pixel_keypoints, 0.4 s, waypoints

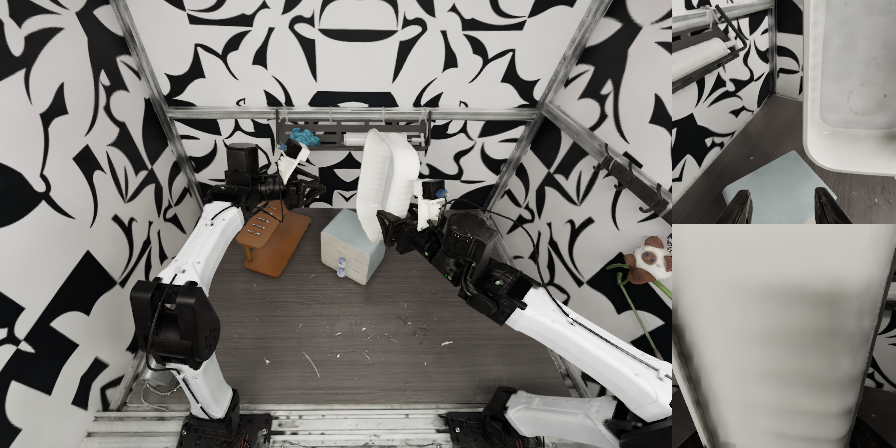R 129 -27 622, -46 -57 68, 89 -22 41, 71. L -45 -97 711, 90 -13 42, 40 64 -65, 34. Camera 820, 2 -69 -72

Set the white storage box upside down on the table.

R599548597578524670598512594 L432447491486452484477430491
